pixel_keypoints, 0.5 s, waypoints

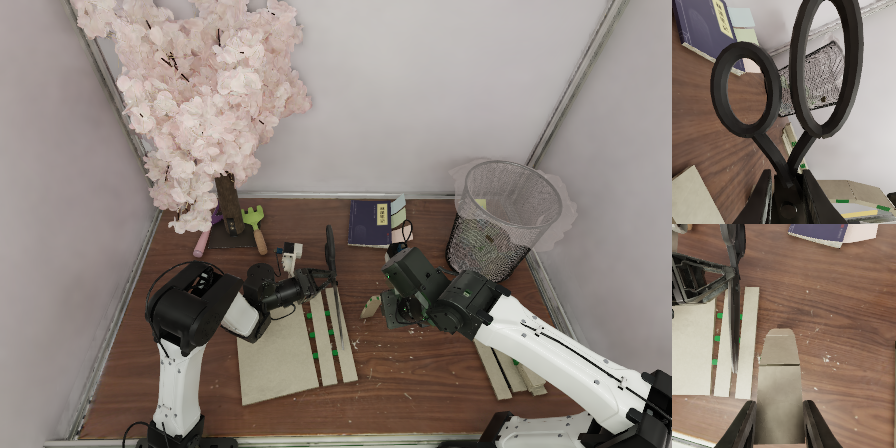R 117 161 761, -20 18 96, 96 -14 23, 32. L -14 129 933, 90 -27 36, 24 -40 -89, 22. Camera 888, 2 -66 -75

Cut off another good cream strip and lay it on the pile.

R623594452589602465598598455 L443591515487564531486568509
